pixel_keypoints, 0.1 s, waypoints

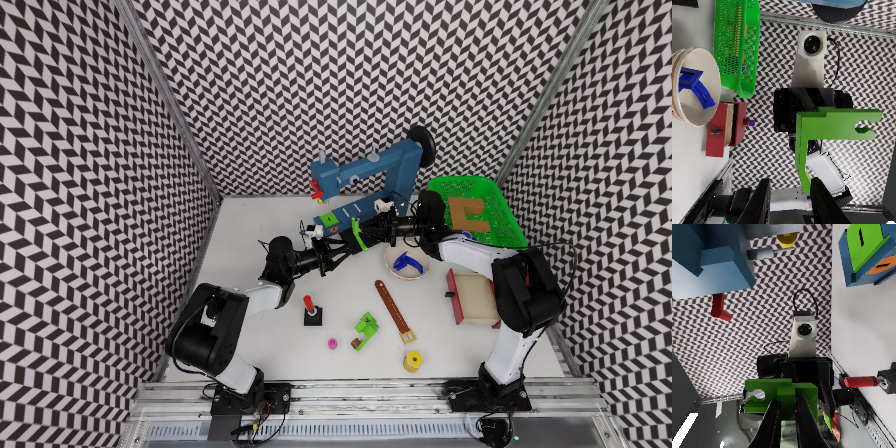R 74 12 799, -100 5 7, 8 71 70, 13. L 30 66 791, 94 -28 19, -7 -71 -70, 27. Camera 884, -2 -63 -78

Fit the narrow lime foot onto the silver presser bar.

R570503499527503505527510494 L473552496515524498515538492
